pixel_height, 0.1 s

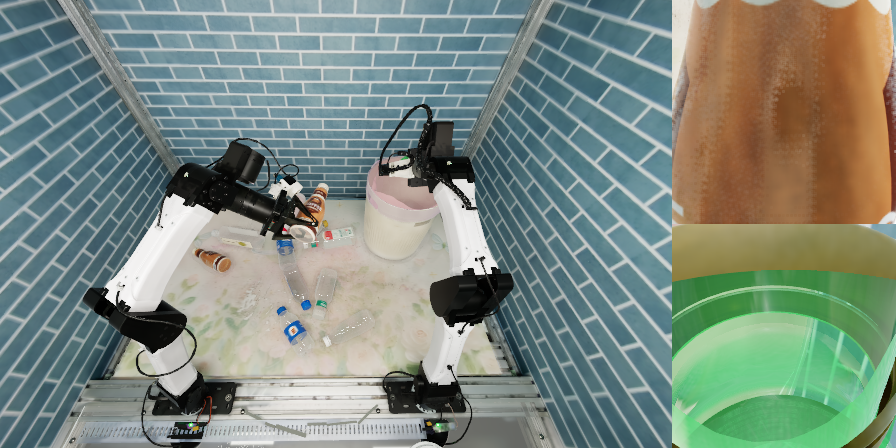R 240 443 596, 8 56 82, -9 -82 57, 58. L -61 424 338, 86 50 -8, 49 -86 -10, 56. Camera 797, 1 77 64, 100 -1 0

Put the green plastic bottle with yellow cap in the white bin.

R415166352500500500487 L307228373500500500480
